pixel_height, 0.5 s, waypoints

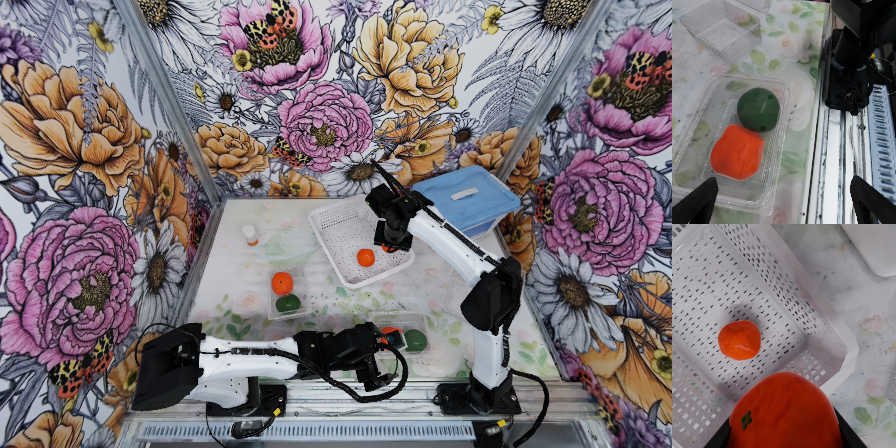R 169 701 504, 10 94 32, 96 -2 -26, 53. L 129 761 201, 77 61 17, 21 1 -98, 93. Camera 891, 0 77 64, 100 0 0

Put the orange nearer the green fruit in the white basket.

R368232168511488500495 L387355130500500500501
